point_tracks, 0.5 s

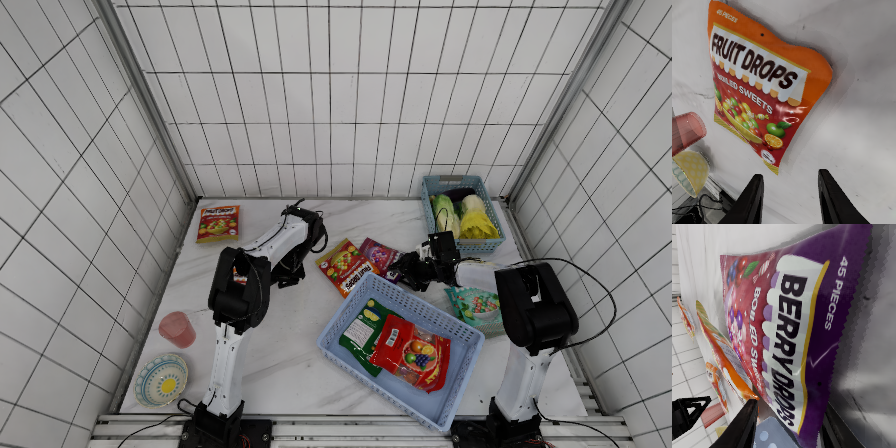R 178 146 1007, -64 16 75, 58 74 33, 45. L -172 166 936, -48 66 57, 84 16 52, 36. Camera 890, 0 -65 -76
0: (430.2, 270.7, 0.917)
1: (390.1, 265.5, 0.997)
2: (401.6, 280.7, 1.018)
10: (291.3, 258.0, 0.867)
11: (282.8, 284.9, 0.951)
12: (264.0, 283.5, 0.922)

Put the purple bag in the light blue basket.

0: (430.7, 271.1, 0.915)
1: (394.6, 271.3, 1.002)
2: (398.1, 276.0, 1.008)
10: (292.0, 262.3, 0.849)
11: (285.0, 285.2, 0.944)
12: (262.2, 280.3, 0.916)
